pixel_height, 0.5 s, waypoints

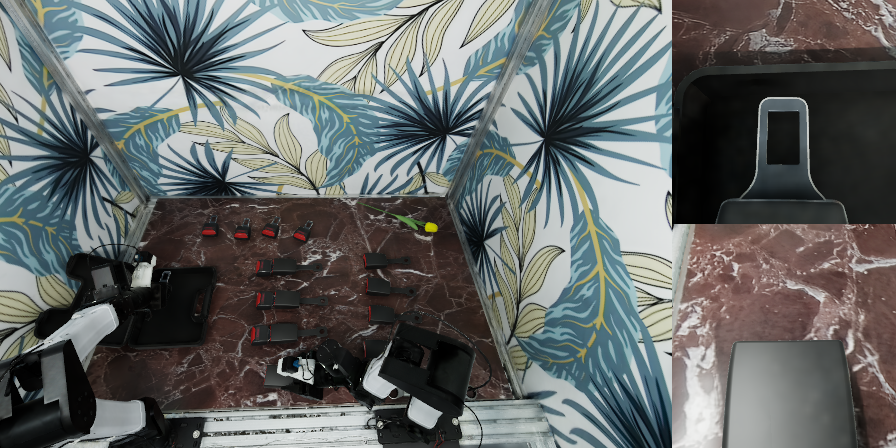R -90 873 182, -86 51 4, 5 0 100, 48. L -472 830 396, -2 79 61, 100 0 3, 53. Camera 894, 3 79 61, 100 -4 0

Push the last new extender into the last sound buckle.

R288377021500500500457 L177314091504574499459
